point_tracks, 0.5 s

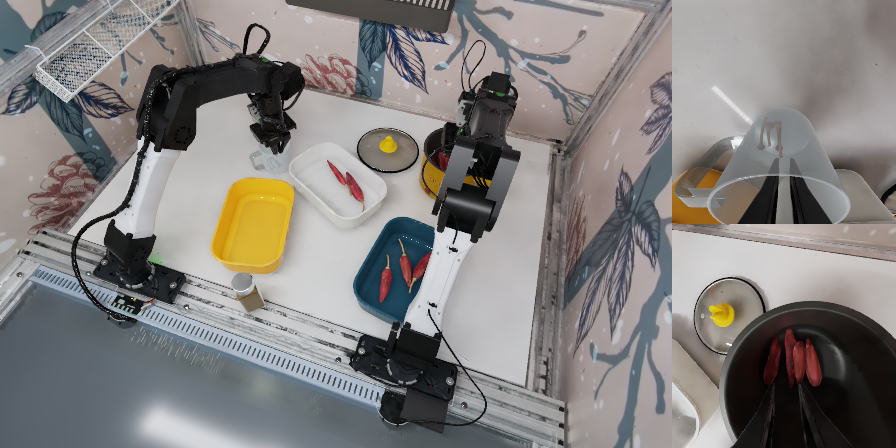R 282 -178 995, -11 14 98, 99 13 9, 26. L -157 -196 1086, 0 56 83, 83 -46 31, 12. Camera 842, 0 -56 -83
0: (473.1, 133.4, 0.877)
1: (442.3, 149.6, 0.993)
2: (460.6, 152.4, 0.997)
10: (271.1, 115.0, 0.987)
11: (282.3, 148.0, 1.091)
12: (271.9, 152.8, 1.081)

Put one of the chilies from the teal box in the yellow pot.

0: (465.4, 142.9, 0.788)
1: (433.2, 161.9, 0.904)
2: (457.2, 165.6, 0.906)
10: (265.6, 89.1, 0.926)
11: (277.7, 127.1, 1.029)
12: (266.7, 131.8, 1.019)
